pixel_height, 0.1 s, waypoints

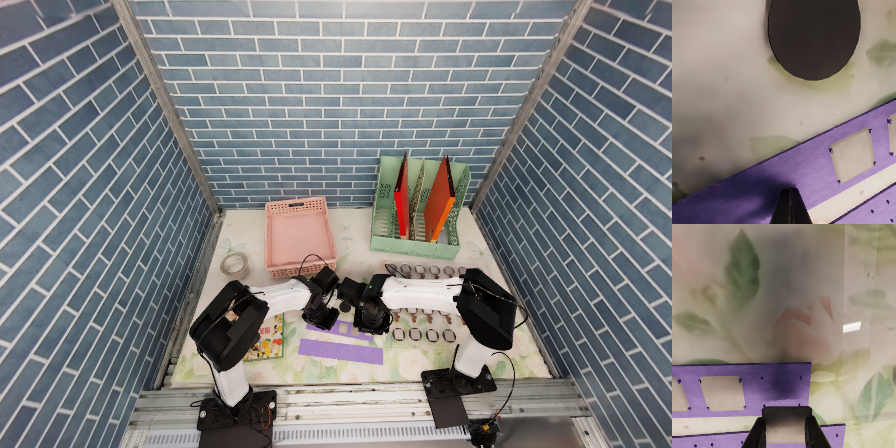R 113 853 317, 3 100 -1, 98 -3 -18, 23. L -16 876 339, 29 95 -5, 84 -28 -47, 0. Camera 891, 1 75 66, 100 -1 0

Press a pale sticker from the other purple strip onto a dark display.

R369329044501500503495 L327327011499500503500
